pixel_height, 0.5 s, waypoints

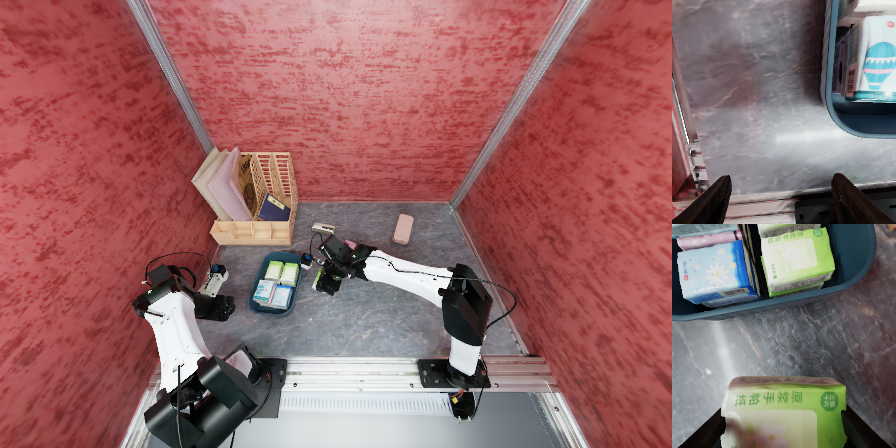R -41 687 311, -46 88 14, 30 0 96, 65. L -351 665 207, 3 97 24, 99 0 -11, 70. Camera 797, 1 77 63, 100 -1 0

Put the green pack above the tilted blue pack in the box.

R287283126500480499497 L220308132500500500501
